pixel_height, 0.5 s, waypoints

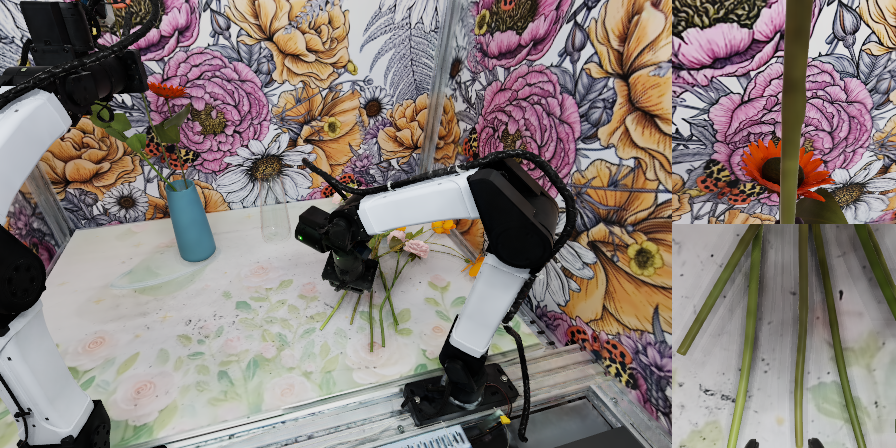R 37 547 549, 9 92 38, 95 4 -31, 23. L -382 134 709, -5 8 100, 100 -4 6, 3. Camera 633, 0 57 82, 100 0 0

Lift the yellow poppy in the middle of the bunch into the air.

R356289081499500497501 L133068499500501500497
